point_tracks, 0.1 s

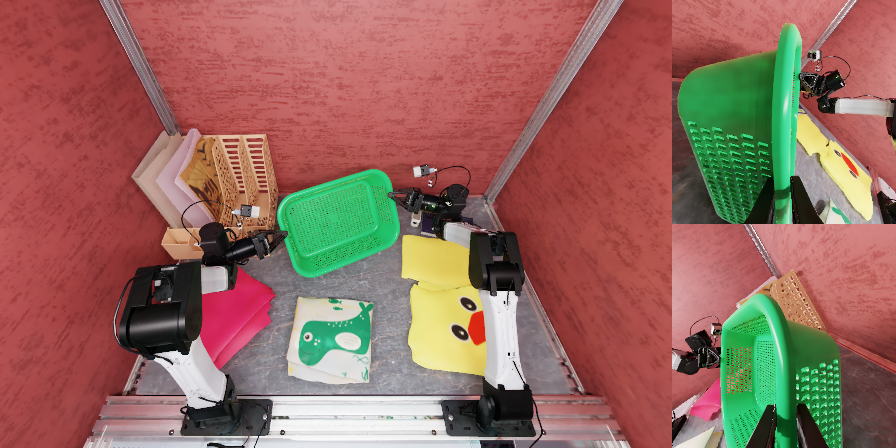R 181 -95 878, -96 -24 10, 18 -32 93, 12. L -153 29 782, 86 -34 37, 44 13 -89, 9. Camera 797, 1 -63 -77
0: (429.1, 203.2, 0.865)
1: (392.1, 195.5, 0.863)
2: (392.0, 193.4, 0.893)
10: (241.5, 249.7, 0.737)
11: (284.2, 234.8, 0.769)
12: (281.5, 233.1, 0.795)

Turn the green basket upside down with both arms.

0: (435.3, 197.5, 0.822)
1: (395.5, 191.6, 0.830)
2: (396.2, 187.2, 0.849)
10: (235.8, 233.7, 0.735)
11: (279.1, 220.9, 0.771)
12: (276.1, 216.6, 0.788)
